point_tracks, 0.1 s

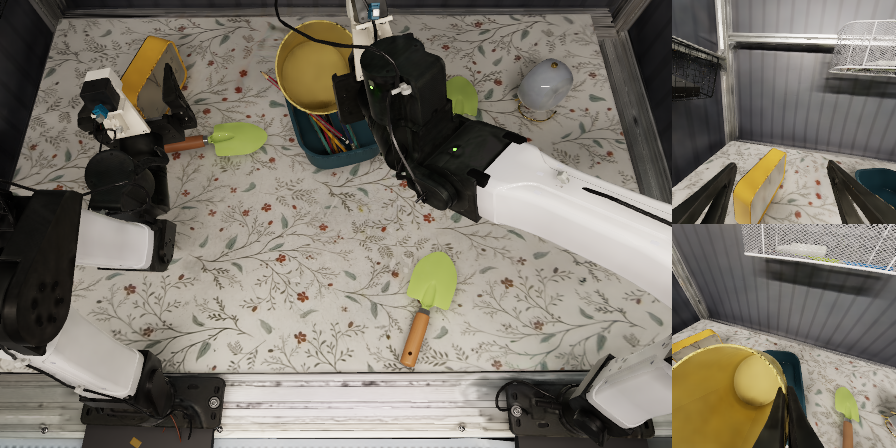R 30 -218 578, -24 -76 61, 96 -29 3, 6. L -282 -203 646, -17 -97 19, 98 -17 -2, 93. Camera 726, -1 -37 -93
0: (389.7, 108.8, 0.505)
1: (350.1, 54.6, 0.578)
2: (369.9, 48.9, 0.578)
10: (143.4, 160.4, 0.623)
11: (175.0, 73.3, 0.645)
12: (97.3, 87.7, 0.647)

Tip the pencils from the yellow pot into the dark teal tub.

0: (408.4, 139.4, 0.484)
1: (370.2, 91.6, 0.571)
2: (385.5, 87.4, 0.571)
